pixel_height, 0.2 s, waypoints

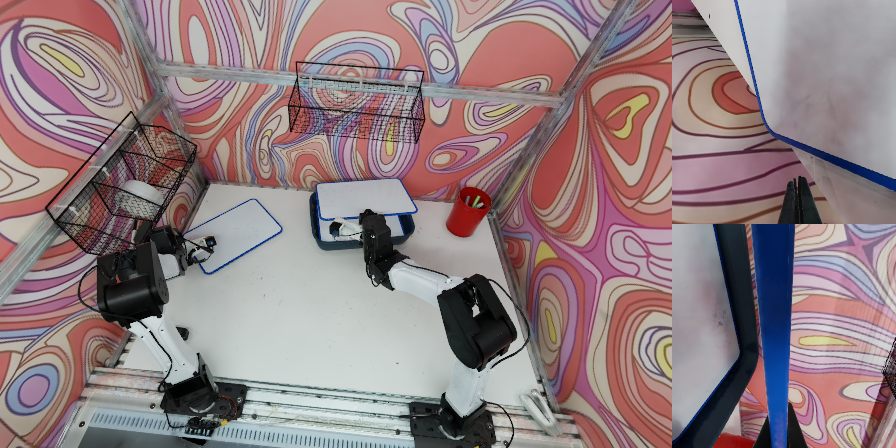R 116 686 595, 0 23 97, -3 -97 23, 6. L -494 852 574, -34 62 71, 26 78 -56, 0. Camera 881, 2 78 63, 100 -3 0

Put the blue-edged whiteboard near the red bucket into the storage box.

R368219161501500500494
